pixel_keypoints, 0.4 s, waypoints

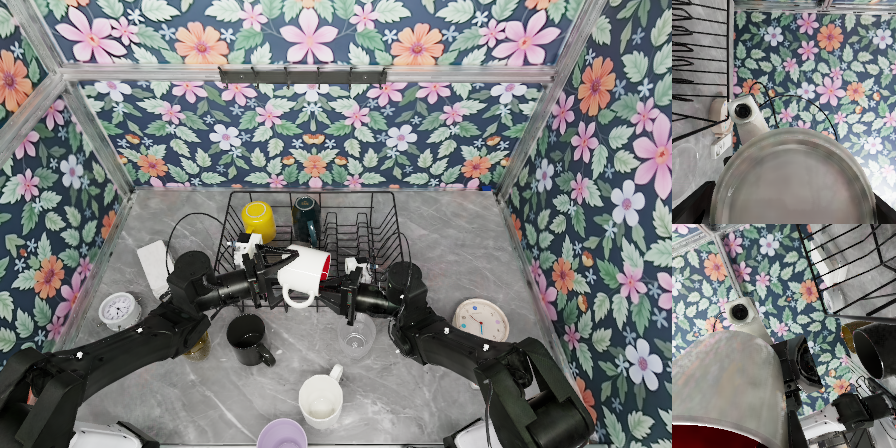R -42 127 783, -97 -16 20, -4 86 51, 8. L -83 89 770, 93 -25 26, 3 -66 -75, 93. Camera 900, 1 -63 -78

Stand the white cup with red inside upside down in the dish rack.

R538613500479590503479601498 L398592495459552517461578470
